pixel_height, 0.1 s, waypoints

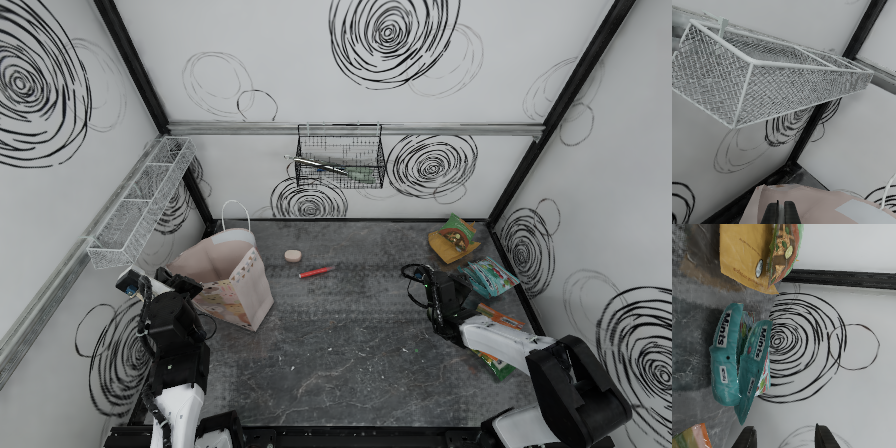R 369 741 453, 61 32 73, 19 -95 25, 31. L -382 557 357, -61 3 79, 73 -38 57, 4. Camera 892, 0 74 67, 100 -1 0

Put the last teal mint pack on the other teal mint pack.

R462280152500501500501 L158279331502494500496
